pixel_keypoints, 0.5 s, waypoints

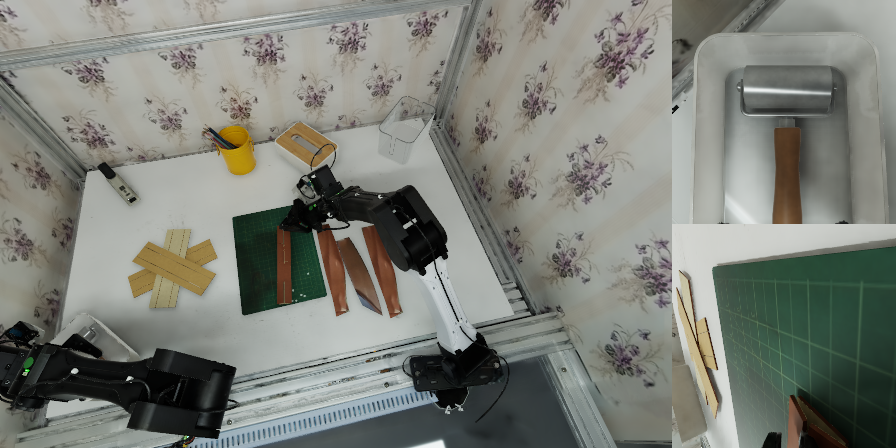R -141 7 986, -82 35 46, 57 35 74, 7. L -534 280 737, -41 19 89, 56 -72 41, 44. Camera 877, -1 -51 -86

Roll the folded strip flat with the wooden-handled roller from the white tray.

R486489513451513519456516512 L245714581259676559237710564
